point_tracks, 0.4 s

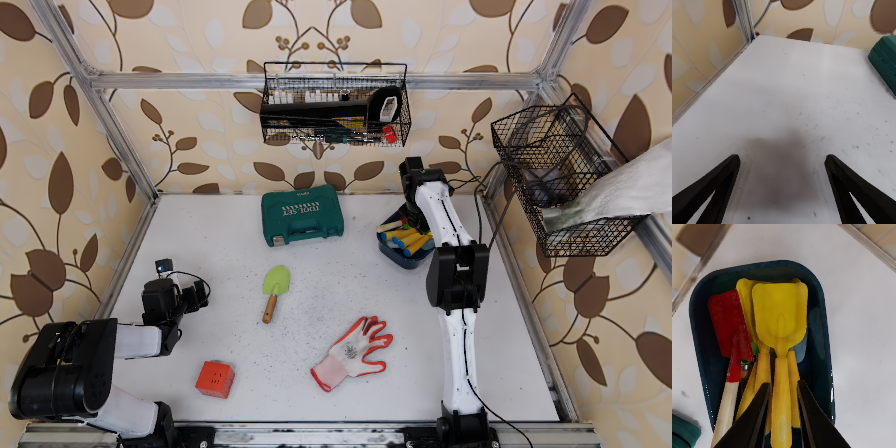R 243 9 1022, 28 42 87, 61 62 -49, 28. L -408 170 961, -18 -28 94, 97 -20 13, 93. Camera 889, -1 -64 -76
0: (418.7, 207.6, 0.918)
1: (416.0, 221.8, 1.034)
2: (428.3, 232.4, 1.010)
10: (171.5, 310.9, 0.848)
11: (204.2, 283.3, 0.968)
12: (160.5, 293.0, 0.954)

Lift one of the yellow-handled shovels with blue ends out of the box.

0: (417.7, 210.8, 0.934)
1: (415.8, 225.6, 1.048)
2: (427.9, 235.7, 1.023)
